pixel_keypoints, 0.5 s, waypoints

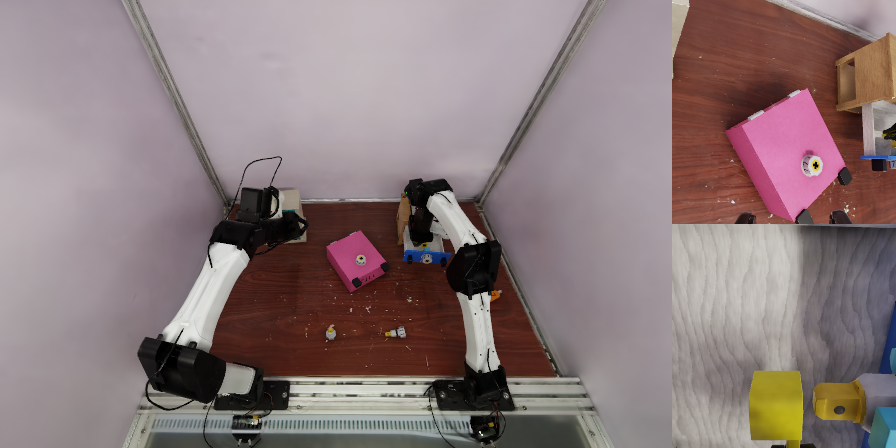R 283 66 934, 7 66 75, -8 75 -65, 4. L -105 9 758, 47 -6 88, 82 -33 -46, 35. Camera 873, -2 -64 -77

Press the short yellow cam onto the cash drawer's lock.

R587496495581529489582534496 L435510500472499497455510503
